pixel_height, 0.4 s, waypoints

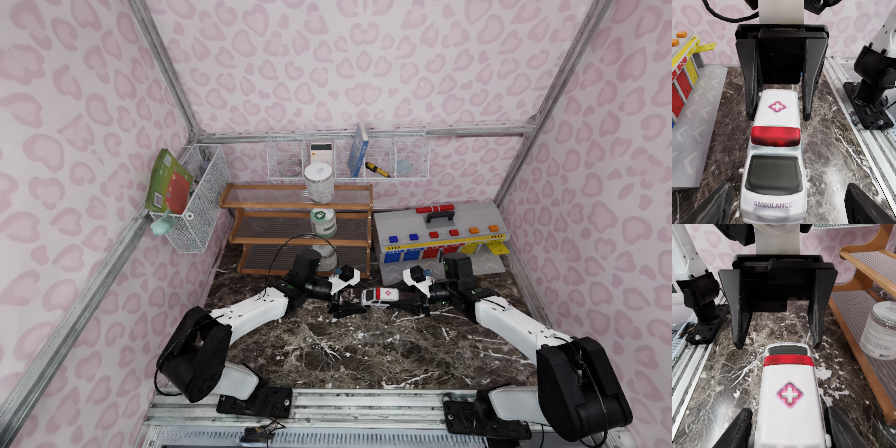R 123 713 369, -96 25 8, 9 3 100, 44. L 37 715 367, 95 29 -9, -8 -5 -100, 69. Camera 898, -4 74 67, 100 5 0

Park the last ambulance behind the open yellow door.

R407296180501512500456 L349290201501489501460
